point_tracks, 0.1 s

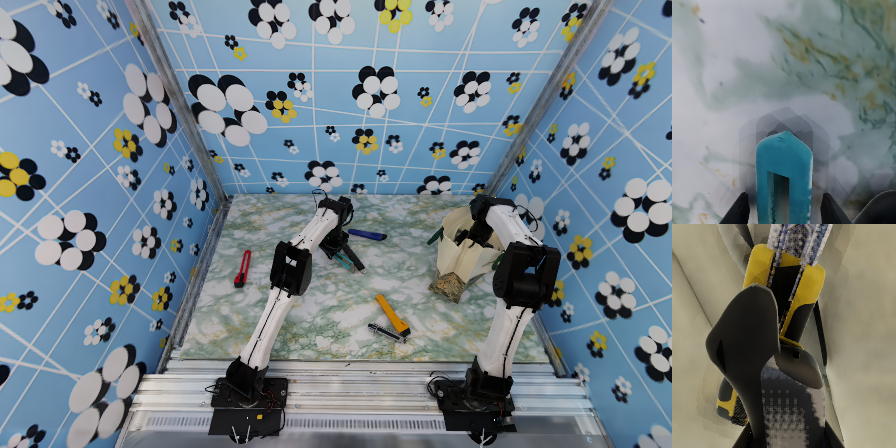R 443 119 944, -1 68 74, 68 54 -49, 31. L -8 110 1040, 0 64 77, 64 -59 49, 42. Camera 885, 0 -64 -77
0: (478.3, 236.1, 0.856)
1: (458.1, 254.1, 0.957)
2: (471.7, 263.1, 0.932)
10: (333.5, 233.5, 0.947)
11: (339.0, 247.8, 1.055)
12: (328.5, 258.2, 1.025)

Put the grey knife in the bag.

0: (477.6, 237.7, 0.861)
1: (455.9, 255.2, 0.963)
2: (472.7, 266.4, 0.931)
10: (333.5, 233.9, 0.950)
11: (338.8, 248.3, 1.057)
12: (328.1, 258.8, 1.026)
